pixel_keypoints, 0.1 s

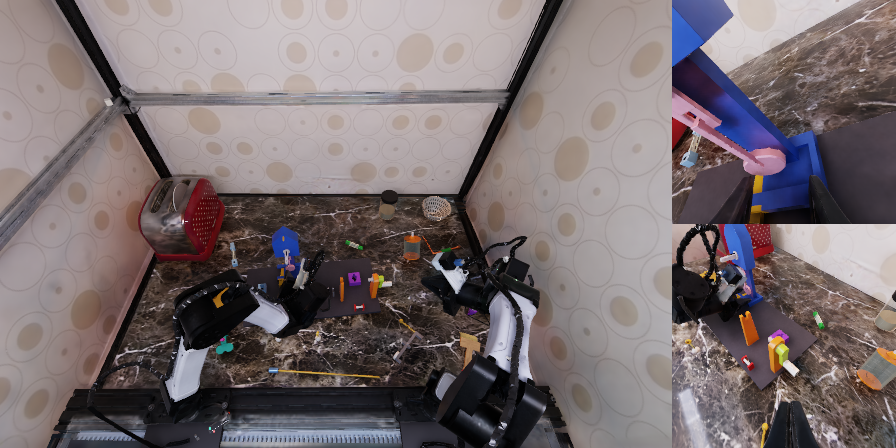R 231 147 760, -69 -14 71, 63 -61 49, 0. L -134 163 952, -25 -50 83, 87 27 42, 40. Camera 885, 0 -64 -77

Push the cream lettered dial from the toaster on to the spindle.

R639609500 L462620481463580481448576483
